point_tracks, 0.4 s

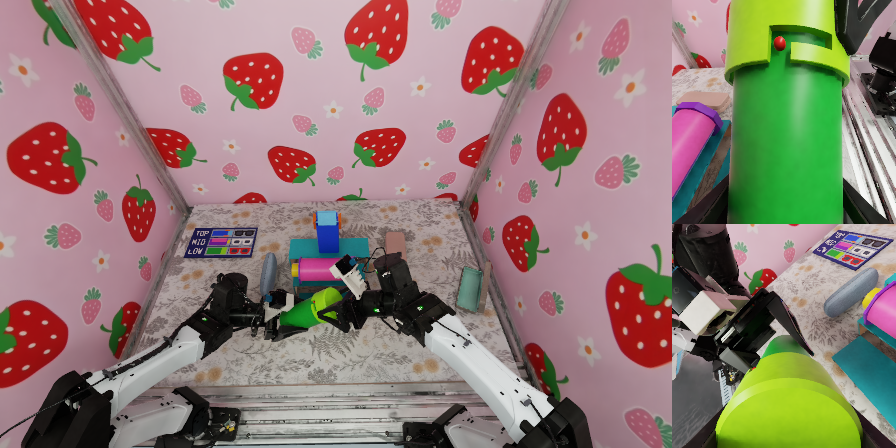R -13 192 696, -86 18 49, 42 -31 85, 75. L -86 231 744, 95 11 28, 8 81 -58, 66. Camera 900, -2 -65 -76
0: (377.6, 303.2, 0.638)
1: (321.3, 317.1, 0.656)
2: (338.9, 295.3, 0.737)
10: (252.8, 314.6, 0.711)
11: (302.1, 333.2, 0.719)
12: (301.8, 299.5, 0.769)

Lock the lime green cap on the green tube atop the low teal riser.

0: (375.3, 304.6, 0.640)
1: (323.8, 312.8, 0.678)
2: (334.4, 301.3, 0.723)
10: (252.5, 314.8, 0.711)
11: (301.8, 324.8, 0.731)
12: (301.7, 307.4, 0.756)
